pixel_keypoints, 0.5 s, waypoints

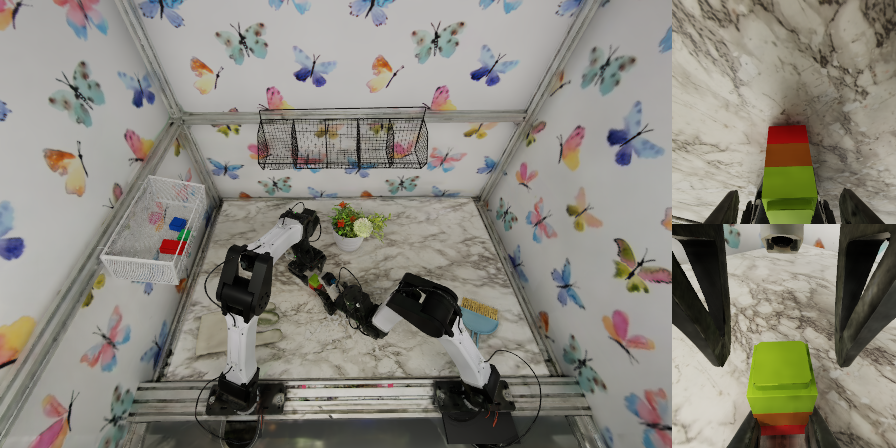R -53 214 951, -73 -30 61, 65 -60 47, 31. L -78 169 929, 19 73 66, 65 -59 48, 60. Camera 897, 0 -63 -78

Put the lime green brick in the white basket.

R511620500482597508486592492 L467543511486566511468594505
